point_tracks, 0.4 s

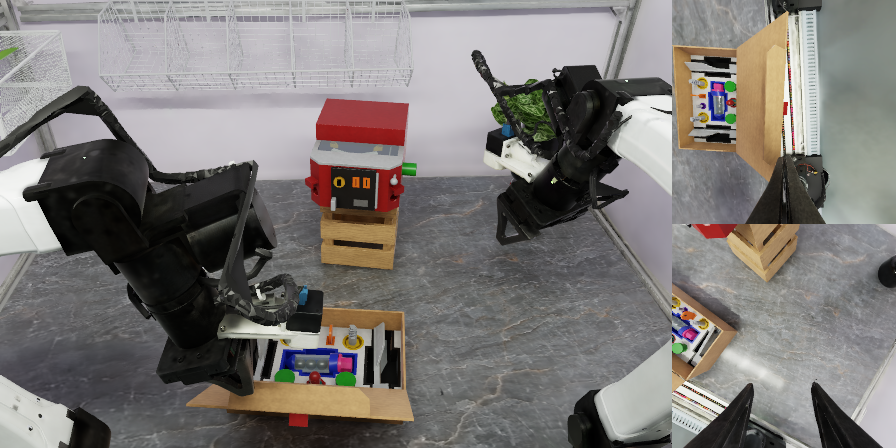R 252 7 789, -22 53 82, 85 -31 43, 60. L -94 159 576, 34 76 55, -3 59 -80, 0. Camera 678, 0 -81 -58
0: (568.2, 177.0, 0.690)
1: (498.8, 238.4, 0.772)
2: (540.2, 220.1, 0.806)
10: (183.9, 299.7, 0.510)
11: (240.0, 391.0, 0.568)
12: (243.3, 374.7, 0.584)

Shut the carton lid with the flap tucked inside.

0: (568.3, 177.1, 0.690)
1: (498.7, 238.5, 0.771)
2: (540.4, 220.0, 0.806)
10: (190.0, 295.8, 0.523)
11: (244.2, 386.9, 0.579)
12: (247.8, 371.2, 0.595)
